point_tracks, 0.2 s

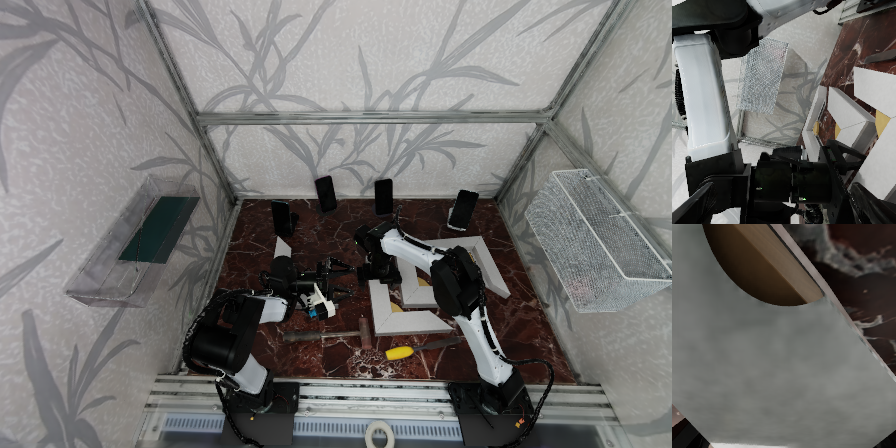R 140 216 936, 2 77 63, 100 -5 2, 90. L 38 159 762, 100 -2 -2, 3 80 60, 91. Camera 892, -3 -62 -79
0: (379.9, 263.5, 0.859)
1: (361.2, 288.3, 0.935)
2: (393.3, 286.7, 0.937)
10: (306.6, 282.0, 0.765)
11: (349.7, 294.5, 0.795)
12: (349.8, 267.4, 0.729)

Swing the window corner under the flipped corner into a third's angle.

0: (381.0, 263.7, 0.855)
1: (362.3, 289.4, 0.928)
2: (394.8, 287.6, 0.929)
10: (306.5, 282.0, 0.764)
11: (349.7, 294.5, 0.795)
12: (349.8, 267.4, 0.729)
